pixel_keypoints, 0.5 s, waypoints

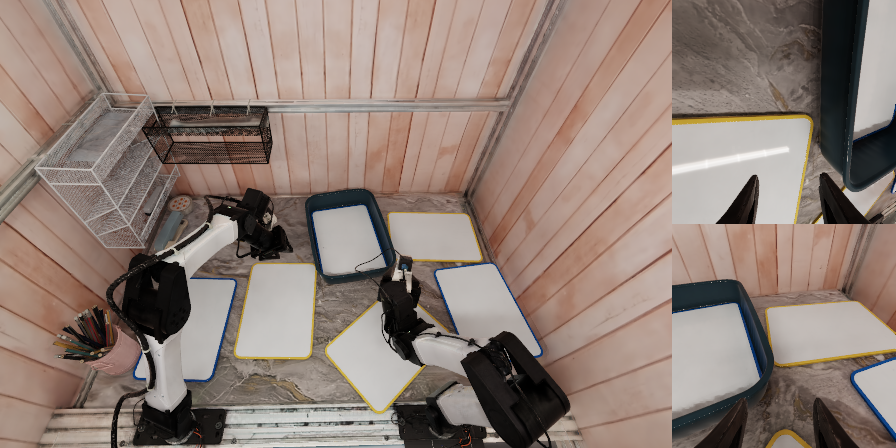R 176 136 879, 20 -53 82, 98 16 -14, 49. L -156 85 944, 43 42 80, 88 -38 -28, 45. Camera 881, 0 -64 -77

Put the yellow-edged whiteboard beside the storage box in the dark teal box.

R507623491506606511515607519 L388576472424602464402609466
